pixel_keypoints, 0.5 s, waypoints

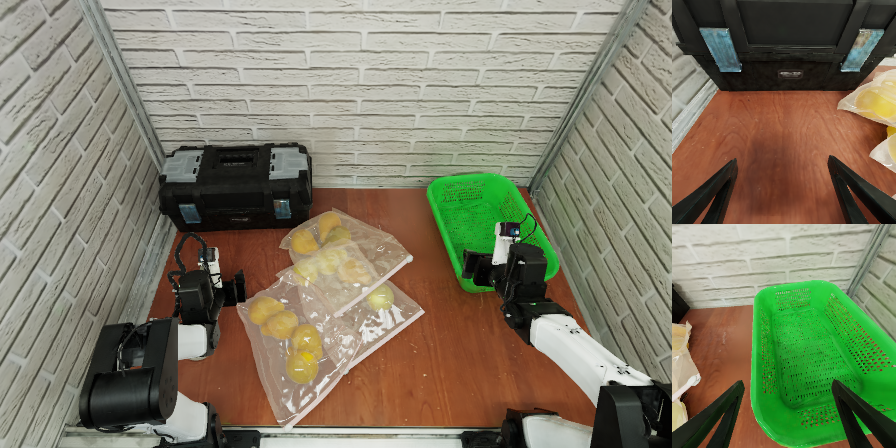R 352 73 880, 2 -38 92, 100 7 0, 91. L -286 129 943, -5 -40 92, 100 -5 3, 91. Camera 887, 0 -63 -77

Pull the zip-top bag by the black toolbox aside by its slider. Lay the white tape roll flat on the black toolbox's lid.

R641586511 L371632451405592467358604459
